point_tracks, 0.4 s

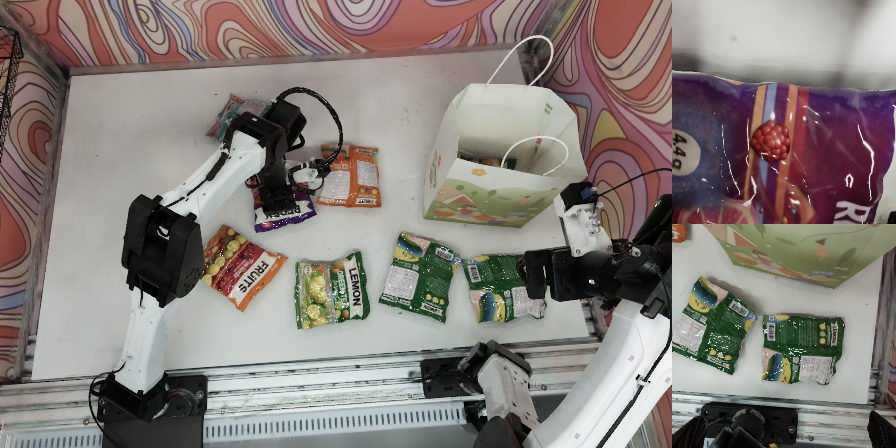R 322 58 642, -7 -4 100, 99 -12 6, 93. L -126 -65 938, -1 33 95, 25 92 -31, 84. Camera 890, 0 -31 -95
0: (610.4, 276.5, 0.522)
1: (516.8, 268.2, 0.638)
2: (590.1, 258.7, 0.645)
10: (270.2, 168.9, 0.824)
11: (282.6, 215.7, 0.921)
12: (272.6, 172.4, 0.954)

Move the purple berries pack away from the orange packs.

0: (592.8, 278.8, 0.565)
1: (511.4, 278.3, 0.684)
2: (581.6, 264.9, 0.686)
10: (270.2, 168.7, 0.824)
11: (282.6, 215.1, 0.921)
12: (272.7, 172.5, 0.953)
